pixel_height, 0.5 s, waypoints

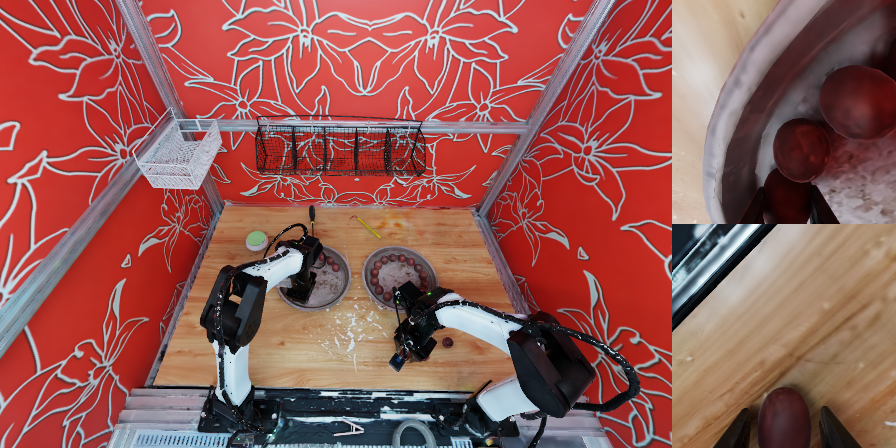R 209 842 245, -19 96 -22, -73 2 69, 42. L -102 836 416, -1 100 -1, 31 2 95, 29. Camera 861, 0 75 66, 100 -1 0

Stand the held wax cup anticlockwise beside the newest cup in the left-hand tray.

R405353019500501501481 L304297026500499500515
